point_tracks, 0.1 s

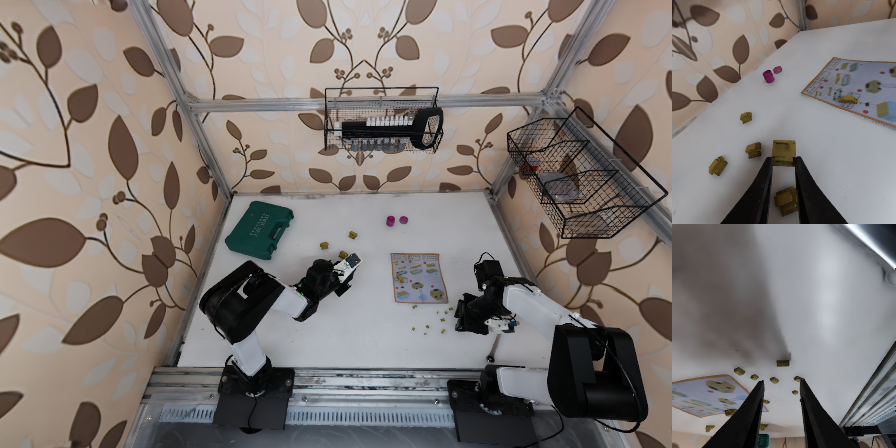R 364 291 836, -20 58 79, -26 74 -61, 37. L 45 142 916, 60 -27 75, 63 75 -23, 24. Camera 881, -4 -63 -78
0: (483.6, 308.4, 0.742)
1: (458.9, 313.4, 0.854)
2: (459.0, 331.8, 0.819)
10: (326.9, 283.8, 0.826)
11: (354.3, 273.2, 0.911)
12: (345.7, 262.5, 0.921)

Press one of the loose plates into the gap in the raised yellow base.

0: (484.6, 309.9, 0.746)
1: (459.2, 314.9, 0.857)
2: (460.1, 333.1, 0.823)
10: (326.9, 283.8, 0.826)
11: (352.0, 270.3, 0.914)
12: (348.0, 265.4, 0.918)
